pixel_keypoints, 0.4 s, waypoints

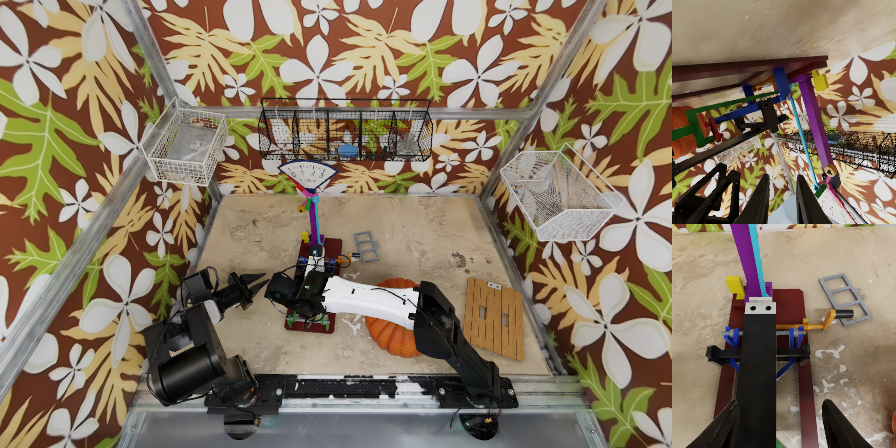R -49 154 818, 10 -17 98, 99 8 -8, 59. L -220 167 853, 71 -32 63, -58 -77 26, 19. Camera 881, 0 -63 -78

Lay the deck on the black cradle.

R507595468494567472525571474 L391610500424572501433591499
